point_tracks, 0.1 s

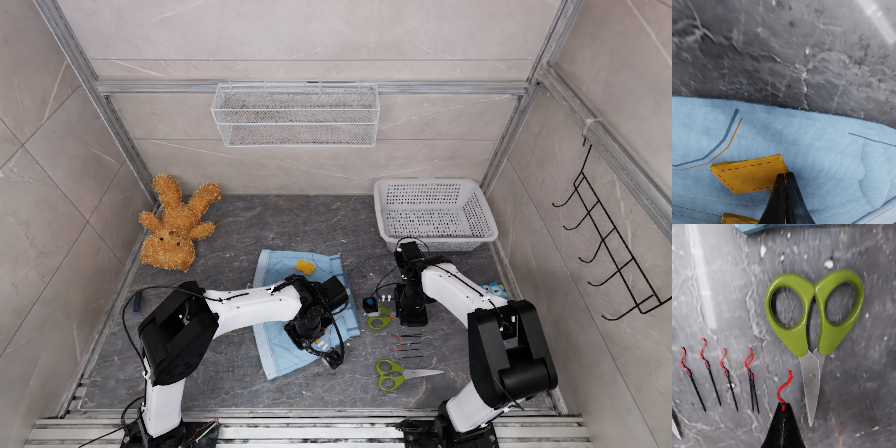R 176 243 884, -6 61 79, -1 -79 61, 0. L -69 288 879, -4 57 82, -78 50 -38, 0. Camera 883, 1 -65 -76
0: (415.1, 297.1, 0.789)
1: (404.3, 321.0, 0.878)
2: (403.2, 313.5, 0.890)
10: (307.7, 319.9, 0.780)
11: (306.1, 337.8, 0.875)
12: (312.3, 333.0, 0.883)

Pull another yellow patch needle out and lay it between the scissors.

0: (418.6, 306.3, 0.804)
1: (411.0, 331.1, 0.888)
2: (409.4, 323.9, 0.901)
10: (308.6, 322.3, 0.795)
11: (306.1, 339.8, 0.890)
12: (312.3, 335.1, 0.898)
